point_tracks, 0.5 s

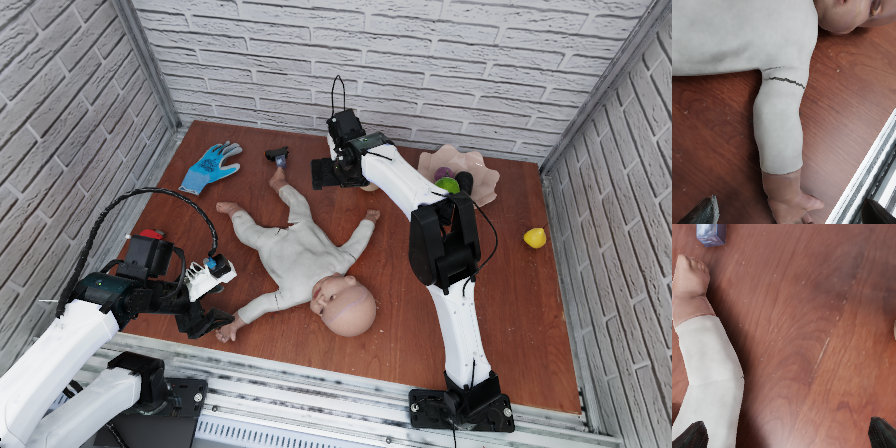R -8 -112 945, -29 12 95, 95 -9 30, 82. L -232 163 763, 58 26 77, 46 67 -58, 73. Camera 846, 2 -56 -83
0: (348.1, 167.3, 0.831)
1: (313.1, 180.8, 0.930)
2: (351.8, 178.6, 0.961)
10: (166.7, 298.0, 0.670)
11: (228.6, 323.0, 0.736)
12: (215.3, 286.5, 0.790)

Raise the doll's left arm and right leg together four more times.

0: (330.1, 165.0, 0.839)
1: (291.0, 184.2, 0.919)
2: (326.7, 175.7, 0.969)
10: (166.7, 297.9, 0.671)
11: (228.5, 322.9, 0.736)
12: (215.4, 286.5, 0.790)
